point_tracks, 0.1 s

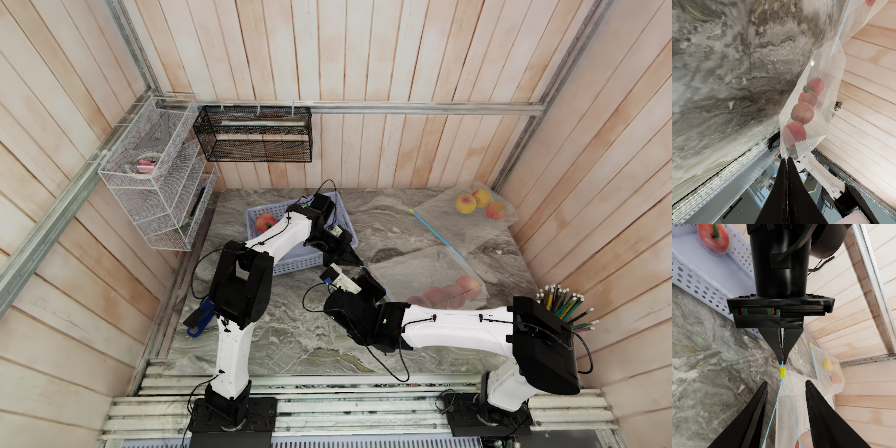R 61 136 794, -1 -48 88, 62 -69 -37, 39. L 64 109 863, 79 53 32, 62 -69 -37, 2. Camera 882, 1 -63 -77
0: (363.5, 310.1, 0.688)
1: (352.2, 283.6, 0.805)
2: (367.1, 269.3, 0.783)
10: (324.7, 241.1, 0.824)
11: (361.2, 260.3, 0.859)
12: (356.3, 265.3, 0.867)

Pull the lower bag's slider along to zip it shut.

0: (363.7, 311.3, 0.695)
1: (353.6, 285.1, 0.812)
2: (368.1, 270.5, 0.789)
10: (324.7, 241.0, 0.825)
11: (361.0, 260.5, 0.859)
12: (356.4, 265.1, 0.867)
